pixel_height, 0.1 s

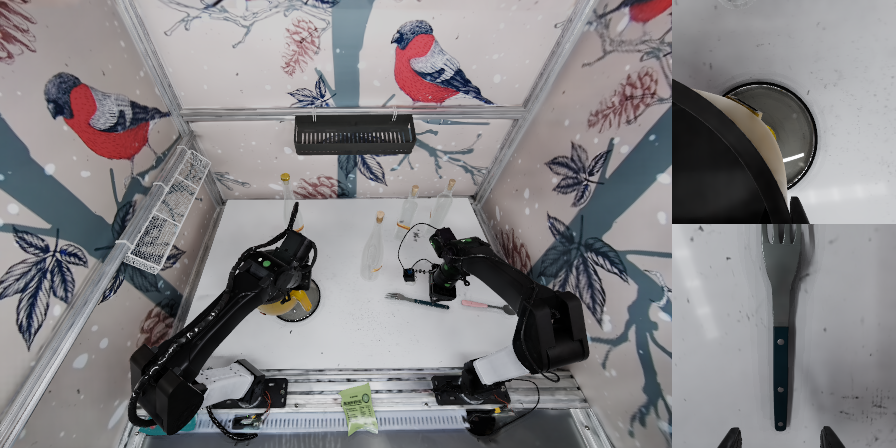R 306 793 380, -6 100 1, 20 0 98, 44. L -110 691 378, 6 89 45, 100 -2 -9, 8. Camera 879, 0 77 64, 100 0 0

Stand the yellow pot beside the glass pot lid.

R434293086500500500501 L316283183496494503492
